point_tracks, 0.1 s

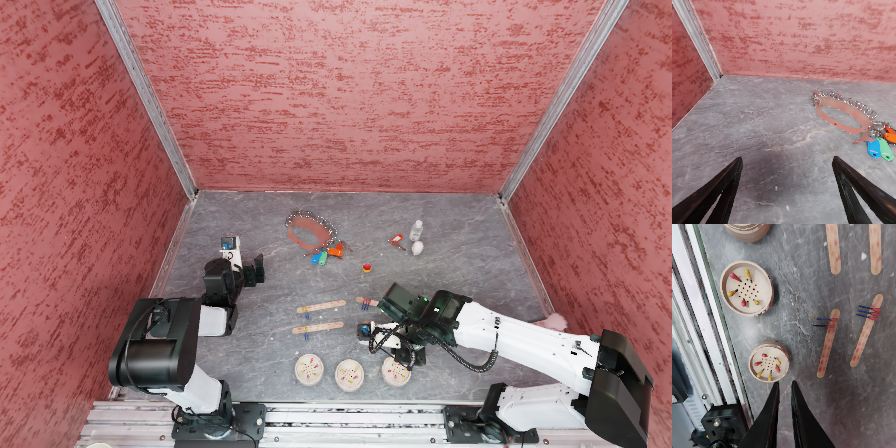R 141 294 772, -20 57 80, 11 -80 59, 12. L -261 97 928, 2 -48 87, 100 -3 -5, 92. Camera 882, 1 -63 -77
0: (416.1, 333.8, 0.676)
1: (396.0, 356.1, 0.762)
2: (396.0, 342.1, 0.781)
10: (230.8, 285.7, 0.823)
11: (263.3, 257.6, 0.926)
12: (224.1, 258.8, 0.931)

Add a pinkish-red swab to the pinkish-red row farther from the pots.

0: (419.6, 335.7, 0.670)
1: (393.8, 359.1, 0.751)
2: (390.5, 344.1, 0.770)
10: (230.8, 285.8, 0.823)
11: (263.3, 257.6, 0.926)
12: (224.1, 258.8, 0.931)
